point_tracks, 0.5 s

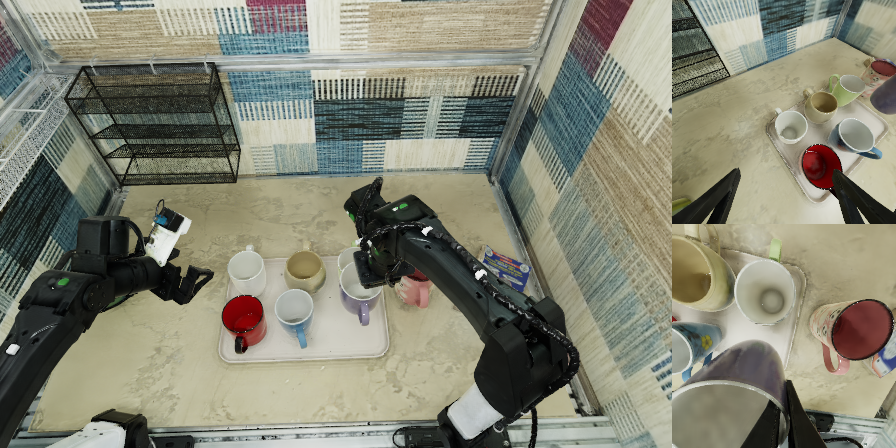R 88 111 808, 1 47 88, 97 -20 10, 7. L -281 78 772, 43 -5 90, 83 41 -37, 94. Camera 870, -2 -63 -77
0: (385.9, 255.1, 0.702)
1: (373.3, 280.4, 0.806)
2: (386.0, 277.5, 0.809)
10: (134.9, 275.3, 0.664)
11: (211.1, 278.3, 0.751)
12: (169.9, 251.8, 0.793)

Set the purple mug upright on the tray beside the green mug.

0: (381.9, 280.5, 0.769)
1: (373.9, 301.7, 0.873)
2: (382.8, 299.7, 0.874)
10: (135.3, 276.0, 0.665)
11: (211.3, 279.2, 0.752)
12: (170.1, 252.7, 0.794)
